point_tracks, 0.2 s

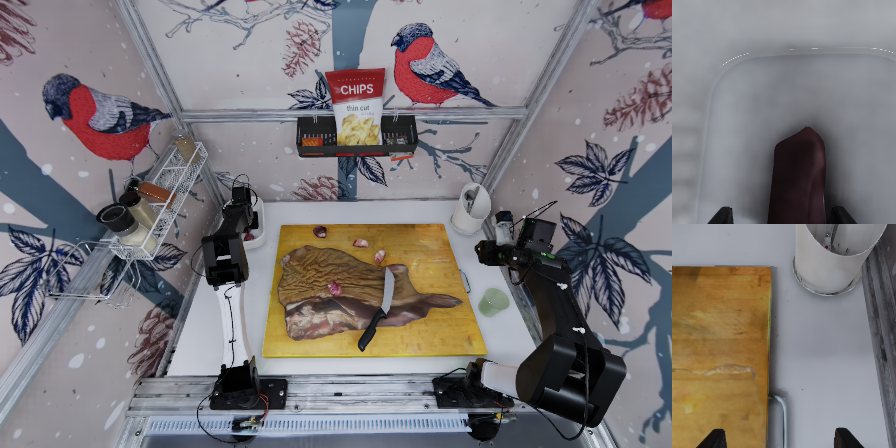R 458 75 821, 1 -7 100, 100 0 -1, 53. L -377 1 1118, -32 17 93, 94 -7 33, 47. Camera 876, -1 -65 -76
0: (513.0, 256.2, 0.702)
1: (475.3, 248.8, 0.821)
2: (499.6, 248.7, 0.821)
10: (244.4, 218.6, 1.006)
11: (252.9, 223.6, 1.129)
12: (235.7, 224.8, 1.107)

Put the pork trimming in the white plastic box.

0: (513.1, 256.1, 0.702)
1: (475.3, 248.8, 0.821)
2: (499.7, 248.7, 0.821)
10: (243.3, 216.6, 0.985)
11: (252.3, 223.2, 1.107)
12: (234.6, 224.3, 1.085)
